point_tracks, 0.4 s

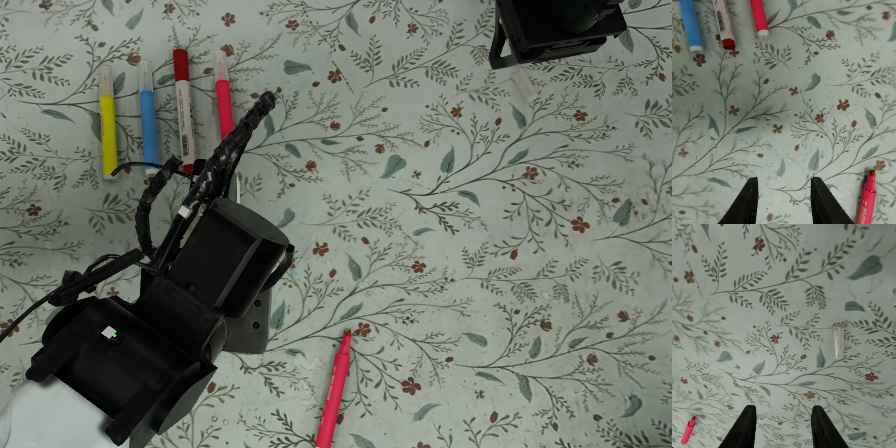R 175 -164 697, -23 26 94, 94 -20 29, 35. L -100 53 654, 4 -15 99, 100 9 -3, 36. Camera 750, 0 -26 -97
0: (588.2, -18.6, 0.585)
1: (493.3, 57.1, 0.689)
2: (543.1, 49.4, 0.705)
10: (193.9, 321.4, 0.536)
11: (255.6, 286.0, 0.653)
12: (194.5, 280.3, 0.655)

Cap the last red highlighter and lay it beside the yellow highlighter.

0: (592.3, -19.3, 0.595)
1: (511.7, 61.4, 0.704)
2: (562.3, 47.1, 0.715)
10: (233.2, 392.9, 0.517)
11: (289.9, 344.6, 0.634)
12: (227.1, 336.7, 0.636)
